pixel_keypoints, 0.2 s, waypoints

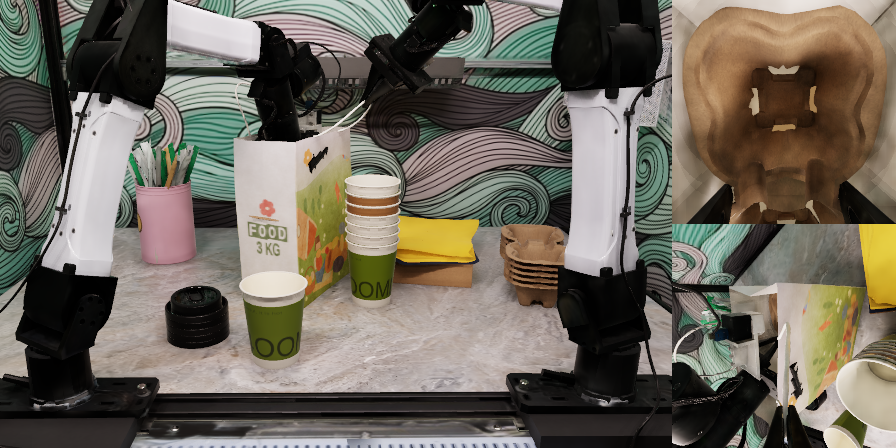R 50 -196 932, -59 56 58, 66 75 -6, 4. L -70 -67 1004, 15 77 62, 91 14 -40, 73. Camera 403, 0 -96 -28

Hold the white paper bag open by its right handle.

R582231500528308500536321500 L448381521484479512439470510
